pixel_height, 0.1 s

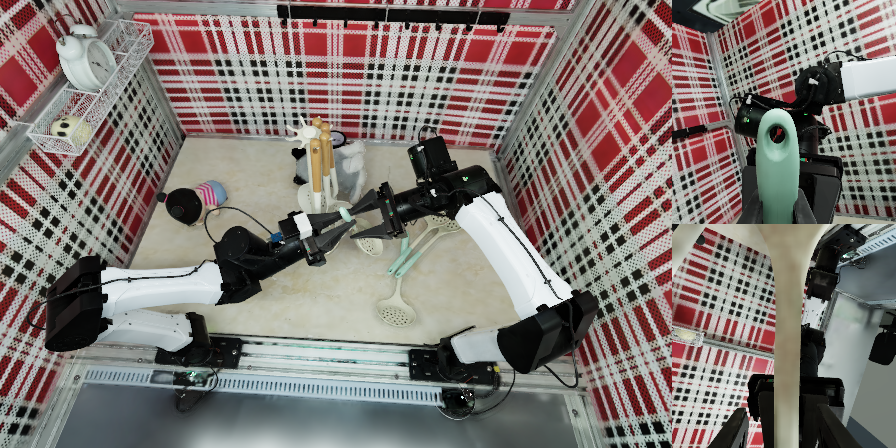R 40 560 376, -91 39 -12, 25 31 -92, 40. L 22 505 351, 87 -41 27, 40 28 -87, 19. Camera 885, 1 83 56, 100 -1 0

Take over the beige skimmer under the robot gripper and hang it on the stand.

R358223327501500499501 L345218384501500498481
